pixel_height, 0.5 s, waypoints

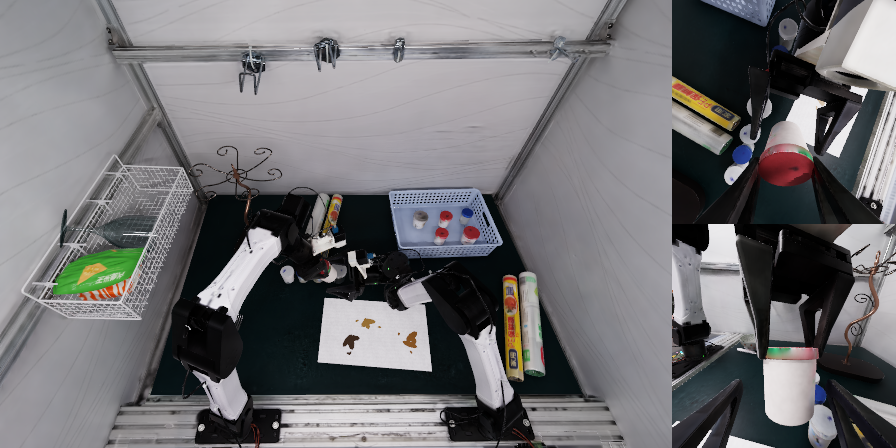R -23 762 421, -99 -11 -9, -8 -6 100, 84. L -46 721 422, 46 88 9, 35 -9 -93, 52. Camera 905, -1 78 62, 100 1 0

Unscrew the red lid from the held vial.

R328274141500502499501 L321267183500500500493
